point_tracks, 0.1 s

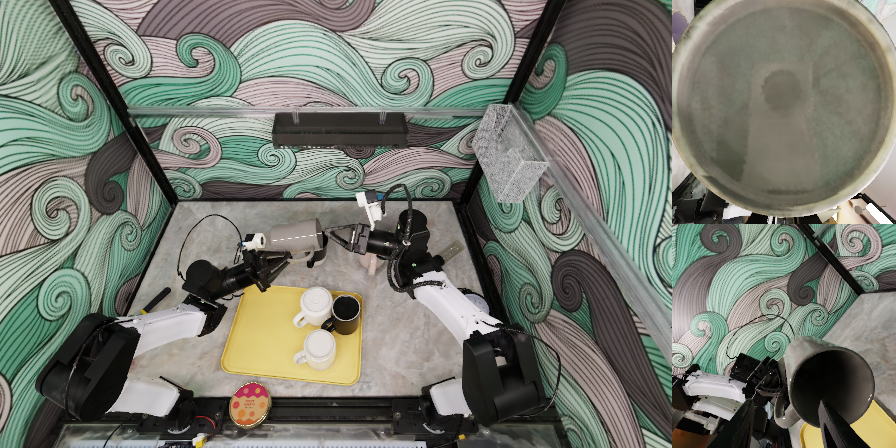R -10 19 726, -97 -20 15, 16 1 99, 47. L -117 81 744, 92 -37 9, -20 -66 -73, 14. Camera 898, 0 -65 -76
0: (382.9, 242.9, 0.708)
1: (329.2, 232.4, 0.693)
2: (334.1, 231.9, 0.759)
10: (239.1, 277.5, 0.733)
11: (284.7, 253.7, 0.732)
12: (289.1, 261.9, 0.756)

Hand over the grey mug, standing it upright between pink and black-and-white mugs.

10: (238.7, 277.2, 0.733)
11: (285.2, 255.1, 0.736)
12: (287.9, 260.0, 0.751)
